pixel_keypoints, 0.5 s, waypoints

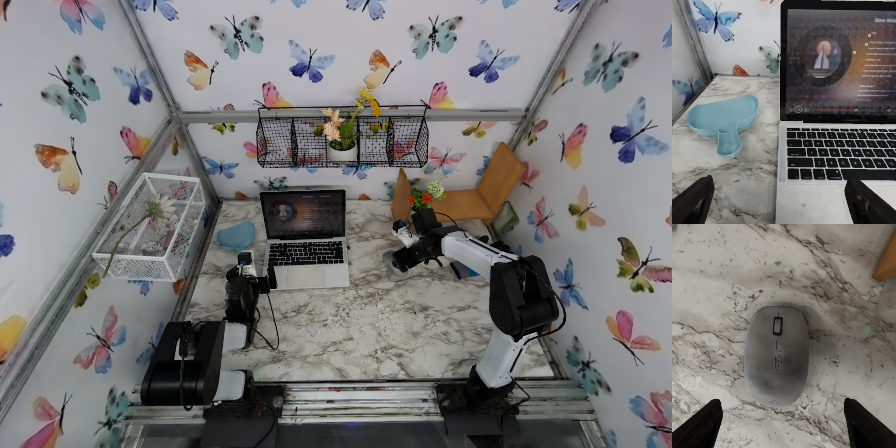R 234 115 954, -22 33 92, 85 -40 34, 85. L -251 130 888, -5 -58 81, 100 -3 3, 93. Camera 884, 0 -64 -77

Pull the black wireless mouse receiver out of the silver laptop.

R577553555552571553572555546
